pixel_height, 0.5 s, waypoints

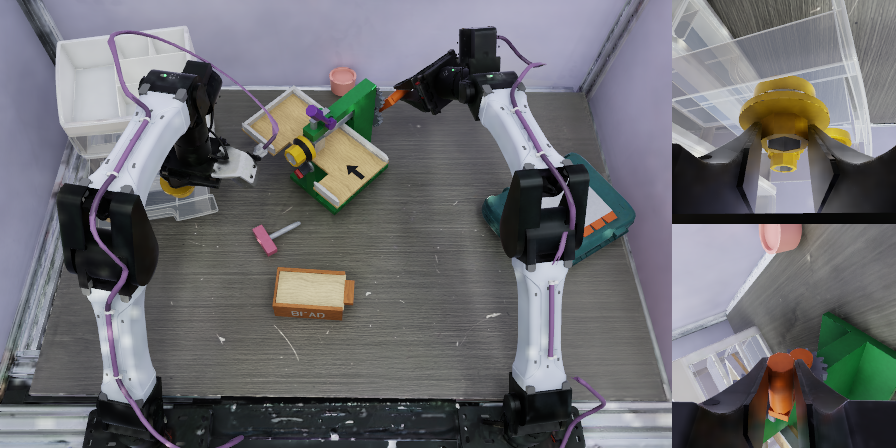R 137 818 760, -45 61 66, 44 79 -42, 18. L -278 843 572, -10 99 6, -16 4 -99, 33. Camera 980, 0 87 49, 100 0 0

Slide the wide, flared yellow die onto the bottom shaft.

R405090161500500500487 L184162221532490485488
